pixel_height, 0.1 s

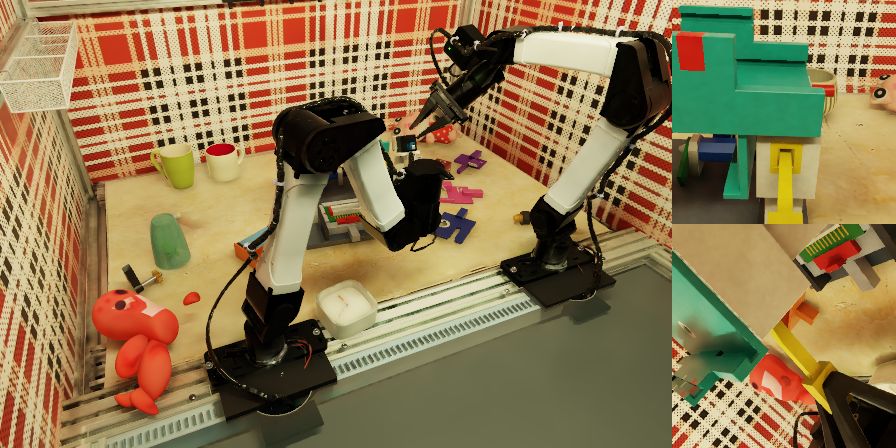R 173 394 904, -74 65 -14, 62 60 -50, 17. L 114 466 849, -23 2 97, 97 -2 23, 11. Camera 640, 0 58 82, 100 0 0

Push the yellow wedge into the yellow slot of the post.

R419129246500500500499 L391172175500498500489
